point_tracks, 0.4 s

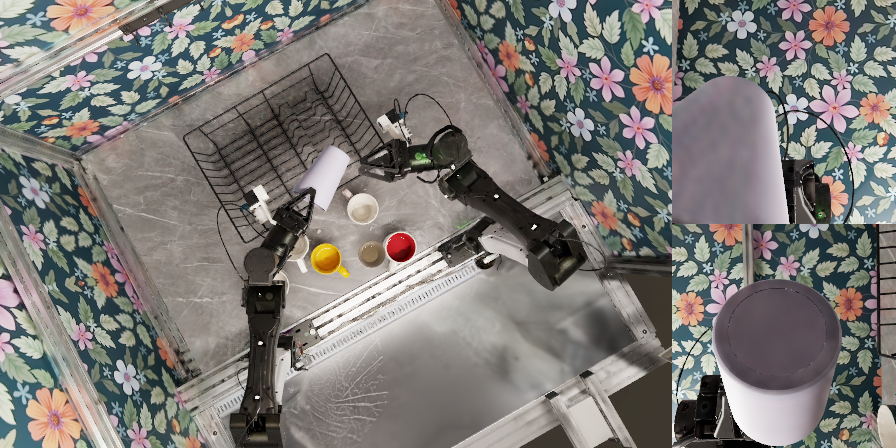R 66 -129 940, -99 13 0, 1 8 100, 96. L -54 -62 893, 52 -85 9, 1 -9 -100, 5. Camera 1216, 0 -5 -100
0: (419.8, 158.6, 0.940)
1: (367.4, 159.8, 0.883)
2: (364.5, 170.9, 0.998)
10: (279.5, 243.0, 0.883)
11: (309.8, 193.3, 0.881)
12: (310.4, 195.2, 0.906)

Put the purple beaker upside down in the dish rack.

0: (402.8, 158.8, 0.937)
1: (349.3, 159.4, 0.880)
2: (348.3, 171.2, 0.995)
10: (279.5, 242.6, 0.885)
11: (309.6, 193.2, 0.887)
12: (310.1, 194.8, 0.906)
